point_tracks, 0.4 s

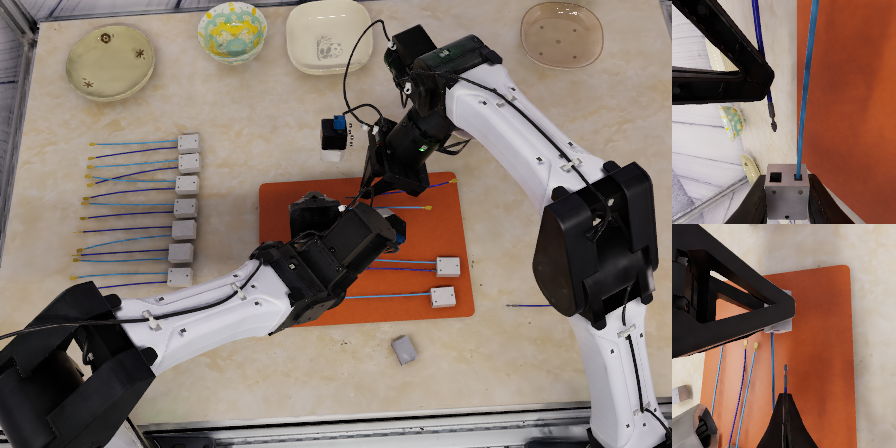R 45 -48 836, -50 55 67, -7 -80 60, 1. L -30 -23 840, -7 -52 85, 3 85 52, 24. Camera 853, -4 -37 -93
0: (418.9, 134.2, 0.755)
1: (368.9, 195.6, 0.830)
2: (367.4, 184.3, 0.842)
10: (318.8, 255.8, 0.738)
11: (315.6, 221.3, 0.852)
12: (314.0, 194.0, 0.829)

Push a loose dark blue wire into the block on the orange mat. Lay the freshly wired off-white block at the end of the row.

0: (417.4, 129.8, 0.745)
1: (364.4, 191.4, 0.818)
2: (362.9, 180.3, 0.830)
10: (320.2, 252.4, 0.733)
11: (317.8, 207.5, 0.838)
12: (316.5, 195.3, 0.827)
